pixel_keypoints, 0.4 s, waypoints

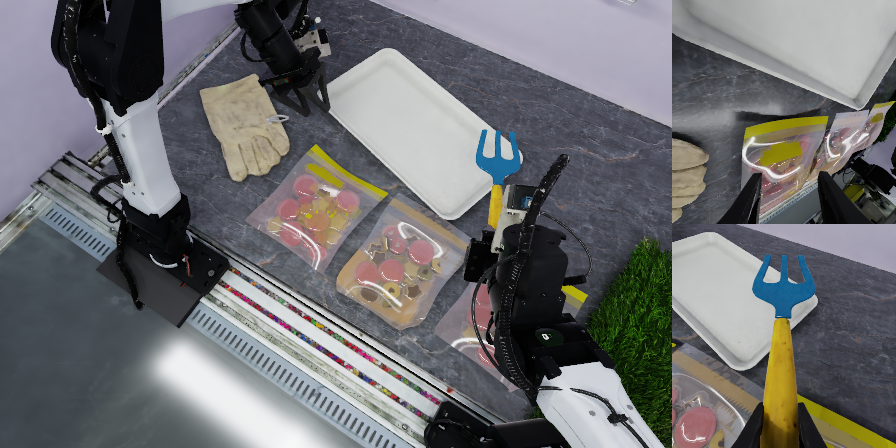R 242 13 650, 17 -50 85, 98 12 -13, 24. L -38 -205 758, 47 63 61, 79 1 -62, 40. Camera 712, 1 -43 -90

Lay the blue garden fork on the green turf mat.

R730668457704580463727591463 L430238574477321527463329538
